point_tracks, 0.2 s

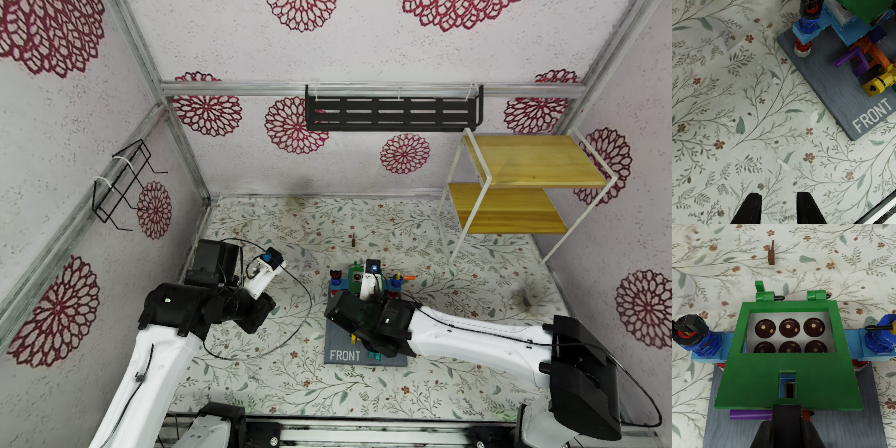R 73 180 747, 0 -12 99, 100 6 1, 16. L -146 165 653, 33 23 92, 78 47 -40, 19. Camera 833, -1 -65 -76
0: (372.4, 320.7, 0.628)
1: (358.9, 298.9, 0.747)
2: (374.2, 299.8, 0.747)
10: (228.8, 303.7, 0.543)
11: (272.5, 308.6, 0.645)
12: (259.5, 297.9, 0.661)

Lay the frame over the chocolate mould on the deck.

0: (372.9, 327.9, 0.639)
1: (361.0, 305.5, 0.759)
2: (374.3, 306.0, 0.758)
10: (228.8, 303.7, 0.543)
11: (272.5, 308.7, 0.645)
12: (259.7, 298.0, 0.661)
